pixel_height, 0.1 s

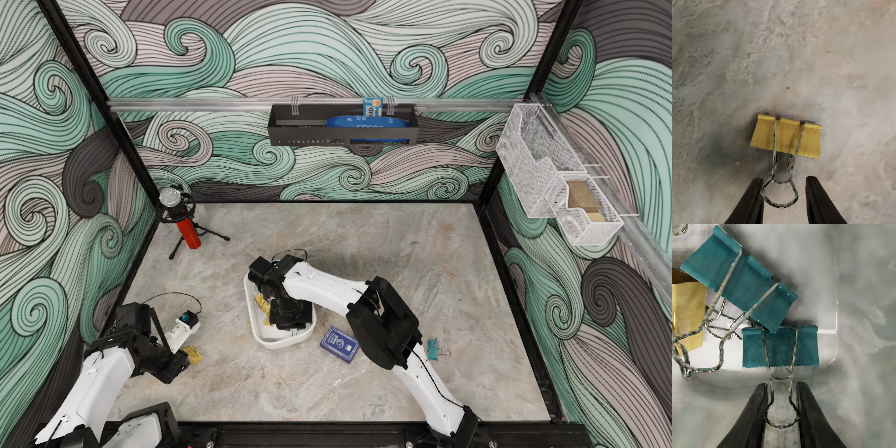R -112 851 394, -2 100 -2, 100 2 4, 18. L -385 854 304, 10 96 27, 88 4 -48, 31. Camera 893, 0 75 66, 100 0 0

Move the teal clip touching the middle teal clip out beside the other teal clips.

R293318089503500507482 L175356074502501499501
